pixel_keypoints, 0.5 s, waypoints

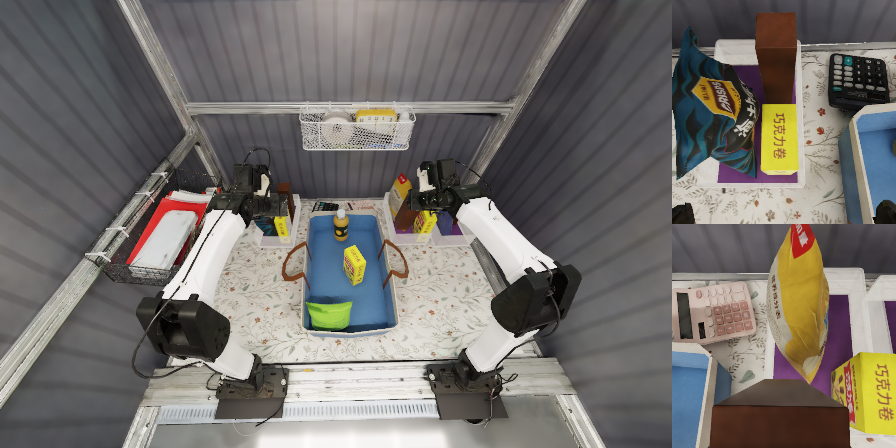R 275 -81 756, -6 -8 100, 100 0 6, 42. L -215 -63 720, 1 -10 99, 100 0 -1, 88. Camera 797, -1 -63 -77

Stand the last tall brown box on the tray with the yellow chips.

R586469593565476580579476578 L422472500453471500417471500
